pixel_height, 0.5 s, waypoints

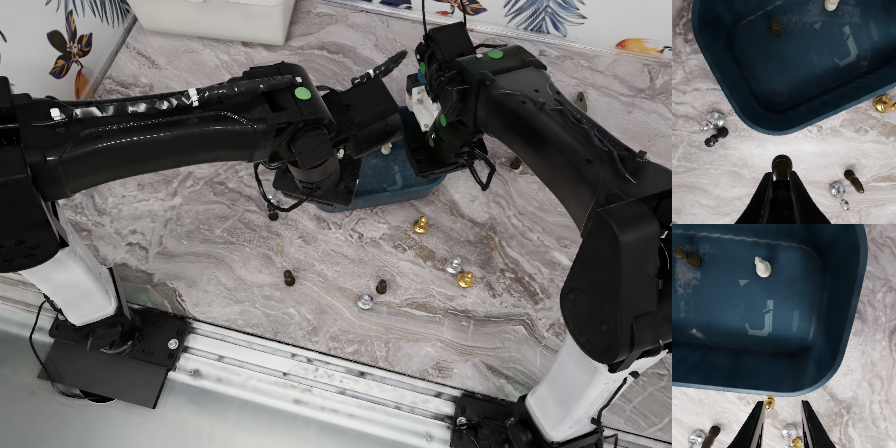R 140 615 363, -6 99 16, 96 1 29, 26. L -22 591 310, 5 97 22, 97 1 -26, 14. Camera 722, -1 92 40, 100 1 0

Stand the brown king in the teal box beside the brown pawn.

R436207111506511501506 L315131122501459500486
